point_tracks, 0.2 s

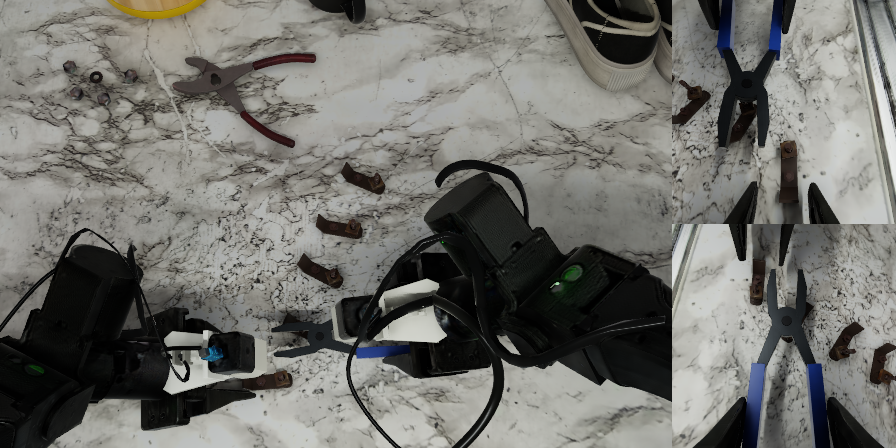R 53 97 813, -59 25 77, -13 -97 21, 57. L -92 143 827, 76 14 63, 6 95 -29, 35. Camera 858, -1 -35 -94
0: (482.6, 304.1, 0.721)
1: (397.4, 367.2, 0.805)
2: (385.9, 286.3, 0.821)
10: (126.1, 367.9, 0.752)
11: (241.1, 401.8, 0.819)
12: (239.4, 344.1, 0.835)

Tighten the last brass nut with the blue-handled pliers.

0: (473.2, 299.7, 0.729)
1: (392.3, 375.1, 0.804)
2: (372.1, 300.1, 0.823)
10: (128.6, 368.7, 0.755)
11: (243.8, 400.5, 0.823)
12: (241.4, 342.4, 0.839)
